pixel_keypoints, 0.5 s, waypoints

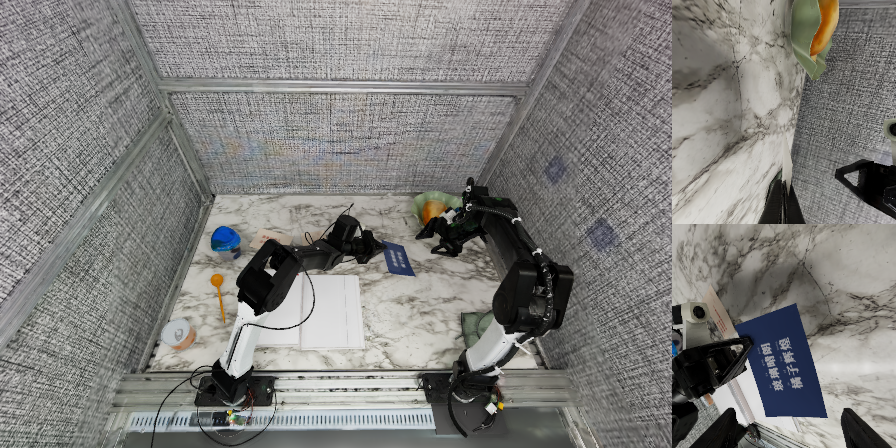R 283 61 864, -56 36 74, 73 63 25, 69. L 160 79 940, 88 5 46, 36 -71 -60, 1. Camera 868, 2 -64 -77

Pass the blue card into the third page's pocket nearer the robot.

R621537422574519412583550430 L499555417526528441527532435
